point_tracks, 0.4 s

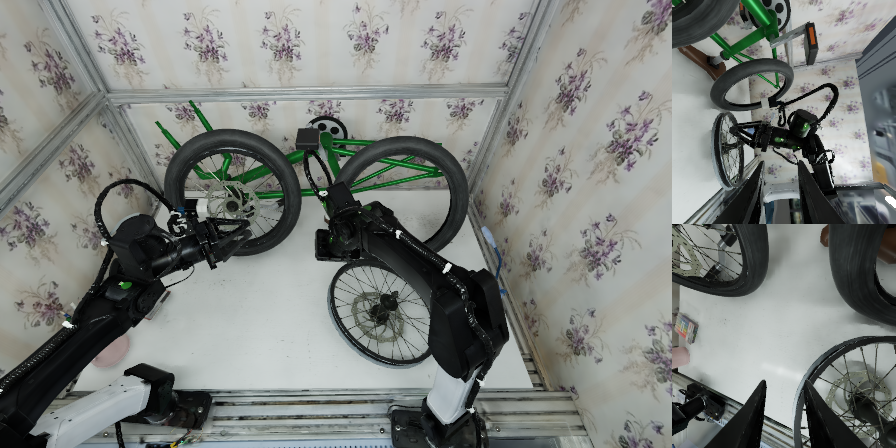R -25 74 809, -35 34 87, 94 9 34, 40. L -188 11 673, 85 -36 38, 10 -59 -80, 34. Camera 840, 0 -67 -74
0: (344.3, 239.6, 0.704)
1: (314.3, 253.7, 0.798)
2: (337.4, 255.0, 0.819)
10: (183.6, 252.6, 0.628)
11: (242.3, 221.3, 0.651)
12: (245.5, 236.5, 0.695)

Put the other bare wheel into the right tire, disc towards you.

0: (352.5, 244.6, 0.715)
1: (323.9, 270.4, 0.796)
2: (345.3, 275.2, 0.808)
10: (184.5, 253.4, 0.623)
11: (245.1, 226.2, 0.634)
12: (248.8, 239.8, 0.681)
